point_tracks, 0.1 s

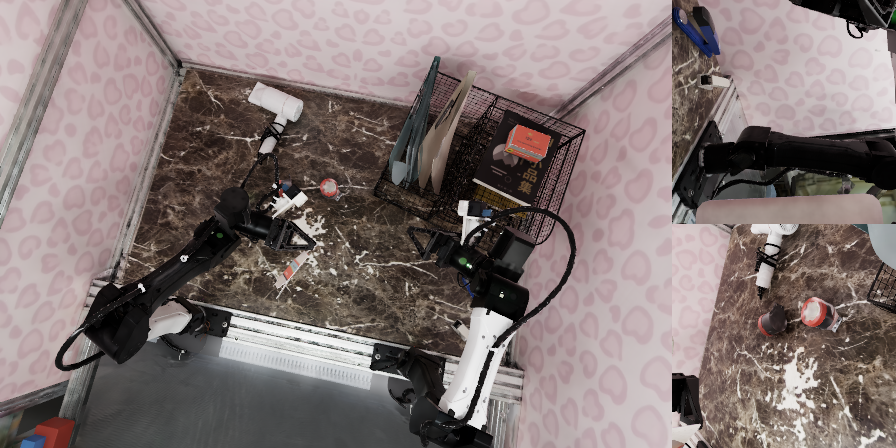R 195 19 805, -64 -49 60, 66 5 75, 96. L -61 46 830, 94 35 1, 2 -2 -100, 78. Camera 1068, 0 -18 -98
0: (471.1, 262.9, 0.733)
1: (411.1, 231.9, 0.762)
2: (436.4, 233.5, 0.848)
10: (259.7, 225.9, 0.828)
11: (308.1, 245.2, 0.781)
12: (310.4, 243.6, 0.879)

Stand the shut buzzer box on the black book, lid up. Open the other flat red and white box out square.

0: (456.1, 268.9, 0.738)
1: (395.1, 242.5, 0.745)
2: (415.4, 238.3, 0.842)
10: (259.7, 225.9, 0.828)
11: (308.3, 245.1, 0.787)
12: (310.2, 243.7, 0.873)
